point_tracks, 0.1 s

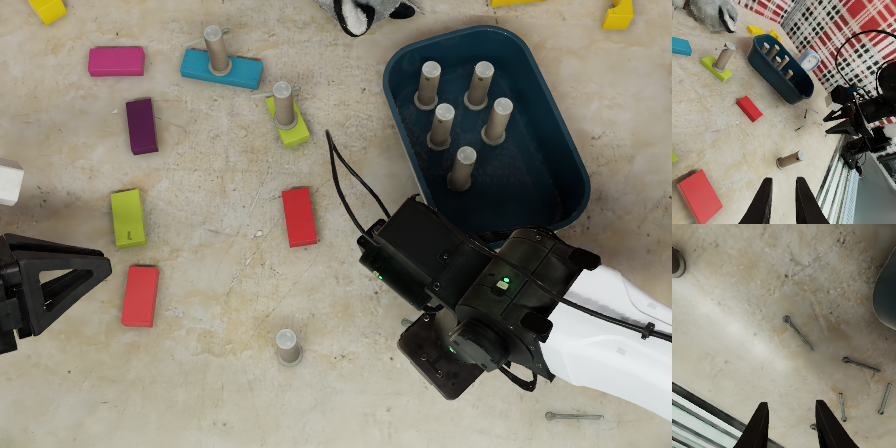R 103 106 781, -4 23 97, 73 -66 19, 31. L -205 35 722, 87 -23 43, 49 32 -81, 15. Camera 853, 0 -36 -93
0: (476.3, 324.8, 0.665)
1: (429.5, 359.8, 0.777)
2: (469.3, 321.2, 0.786)
10: (-61.2, 304.8, 0.670)
11: (97.2, 273.6, 0.708)
12: (86.4, 258.6, 0.737)

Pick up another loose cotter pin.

0: (552.7, 325.8, 0.674)
1: (497.4, 370.7, 0.782)
2: (525.6, 324.3, 0.796)
10: (-61.3, 305.1, 0.670)
11: (97.2, 273.8, 0.708)
12: (86.4, 258.8, 0.736)
